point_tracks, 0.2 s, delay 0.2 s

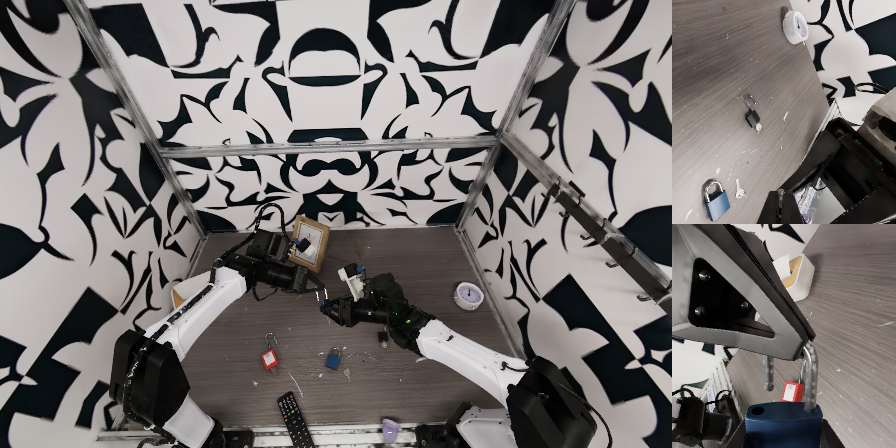R -21 222 708, -89 6 46, 46 7 89, 38. L -46 172 723, 86 34 37, 46 -25 -85, 5. Camera 877, -2 -70 -72
0: (370.6, 310.7, 0.653)
1: (322.8, 309.0, 0.682)
2: (333.3, 304.5, 0.733)
10: (277.7, 275.1, 0.679)
11: (321.0, 286.5, 0.713)
12: (317.3, 287.0, 0.734)

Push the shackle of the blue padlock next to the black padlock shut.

0: (367.7, 307.9, 0.638)
1: (327.2, 310.6, 0.700)
2: (332.0, 311.1, 0.714)
10: (285.4, 272.0, 0.694)
11: (323.8, 291.1, 0.728)
12: (319.7, 293.4, 0.740)
